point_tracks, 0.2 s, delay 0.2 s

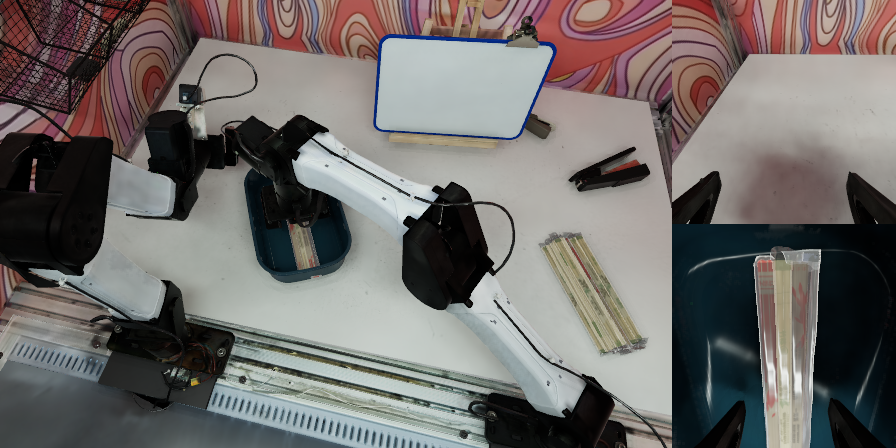R -73 -9 798, -4 38 92, 97 -19 12, 63. L -249 -180 830, 0 -60 80, 100 7 5, 91. Camera 716, 0 -51 -86
0: (293.3, 189.8, 0.687)
1: (274.8, 223.3, 0.793)
2: (318.7, 214.8, 0.803)
10: (189.6, 160.3, 0.734)
11: (235.9, 132.9, 0.833)
12: (177.5, 128.2, 0.828)

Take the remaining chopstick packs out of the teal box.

0: (292.7, 198.1, 0.706)
1: (277.1, 230.0, 0.812)
2: (317.4, 221.9, 0.820)
10: (189.6, 160.3, 0.734)
11: (235.9, 132.9, 0.833)
12: (177.5, 128.1, 0.828)
